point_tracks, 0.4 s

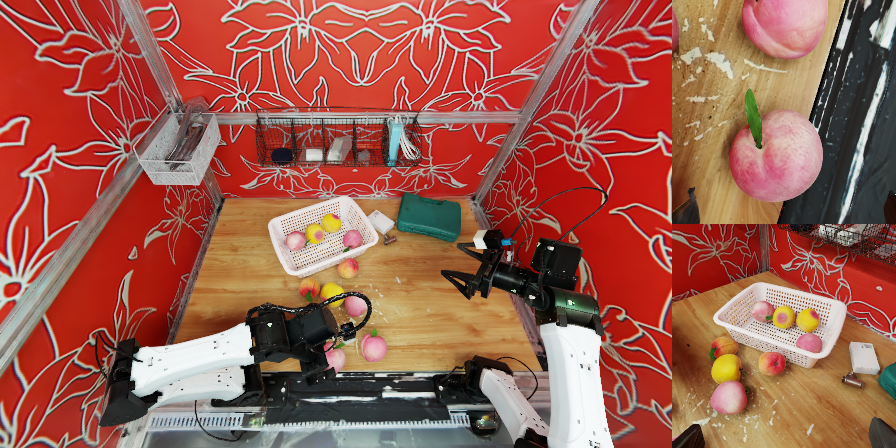R 280 85 639, -74 -26 62, 62 -60 51, 88. L -27 335 697, 39 51 76, 30 71 -63, 98. Camera 869, 0 -65 -76
0: (513.3, 279.7, 0.565)
1: (445.2, 276.1, 0.611)
2: (463.7, 245.6, 0.666)
10: (302.9, 346.2, 0.606)
11: (332.2, 378.7, 0.660)
12: (319.4, 331.9, 0.735)

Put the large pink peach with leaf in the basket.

0: (513.3, 279.7, 0.565)
1: (445.3, 276.1, 0.611)
2: (463.6, 245.6, 0.666)
10: (301.2, 345.9, 0.607)
11: (330.4, 377.1, 0.665)
12: (316.7, 330.8, 0.737)
